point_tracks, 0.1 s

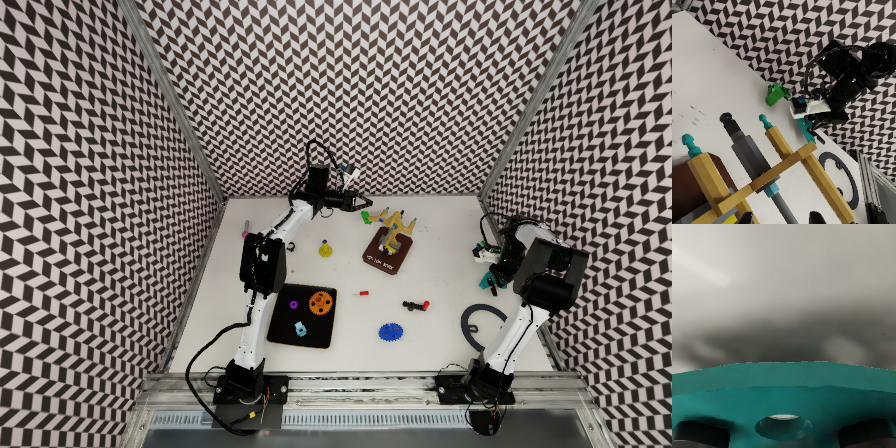R 556 194 915, 16 78 60, 81 -45 37, 21. L 103 -69 893, 98 10 17, 15 14 -98, 24. Camera 881, -2 -63 -78
0: (510.7, 256.6, 0.843)
1: (498.9, 285.5, 0.907)
2: (506.2, 279.0, 0.922)
10: (331.3, 198.7, 0.873)
11: (369.5, 203.3, 0.871)
12: (365.8, 202.4, 0.915)

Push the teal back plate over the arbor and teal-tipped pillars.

0: (506.1, 247.8, 0.822)
1: (494.9, 273.8, 0.899)
2: (498.8, 270.6, 0.905)
10: (334.6, 201.8, 0.846)
11: (373.5, 208.2, 0.850)
12: (368.7, 208.4, 0.894)
